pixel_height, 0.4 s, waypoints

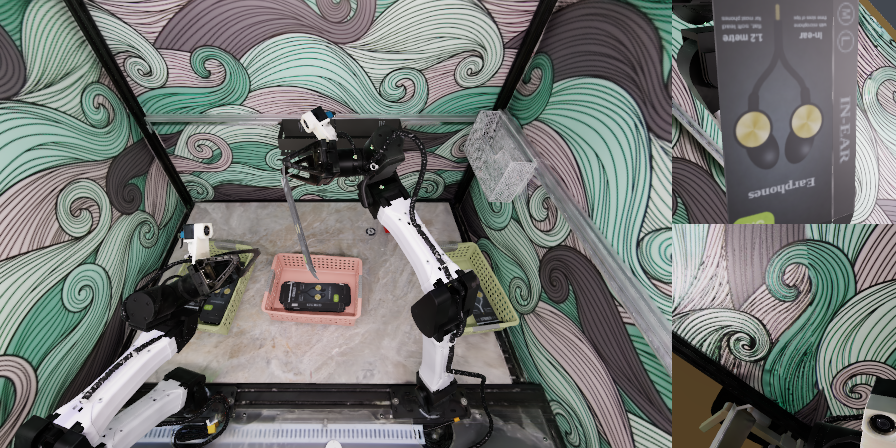R -95 346 443, -96 -12 -25, -25 80 54, 58. L -184 472 320, 86 -44 24, -18 -72 -67, 79. Camera 883, 0 76 65, 100 1 0

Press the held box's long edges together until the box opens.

R288166536500500500494 L261246429500502501515
